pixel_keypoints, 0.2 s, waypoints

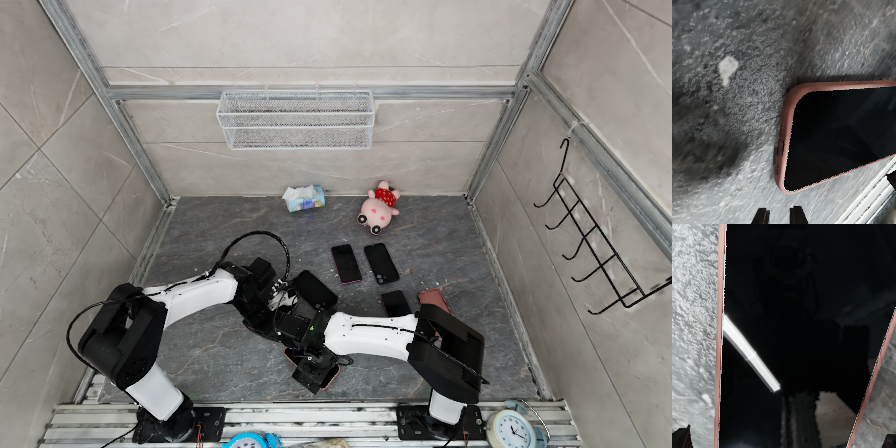R -39 361 809, -5 62 79, 55 -64 54, 88. L -152 302 845, 42 77 48, 72 3 -69, 12. Camera 888, 0 -64 -77

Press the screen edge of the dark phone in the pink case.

R487694516473746512498686515 L419626500446671503440667497
